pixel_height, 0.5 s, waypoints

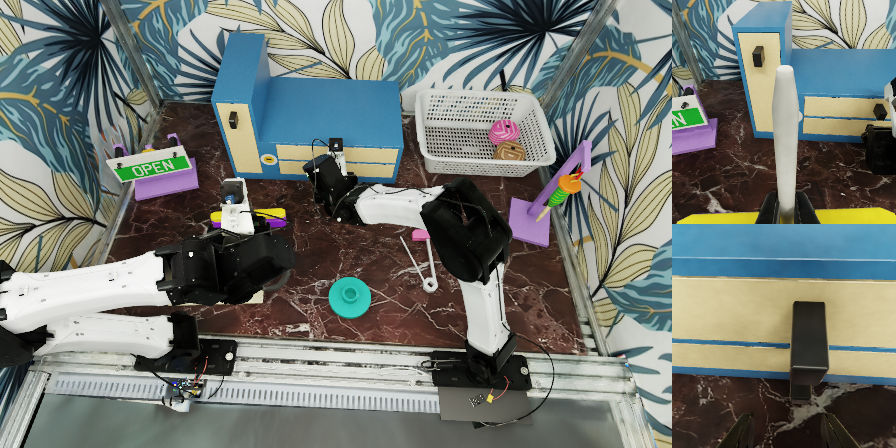R 11 766 596, -4 58 81, 100 1 5, 37. L -152 600 395, -7 27 96, 100 1 7, 7. Camera 848, 2 86 52, 100 -2 0

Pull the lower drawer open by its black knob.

R336175062500507498499 L228195272505488500493
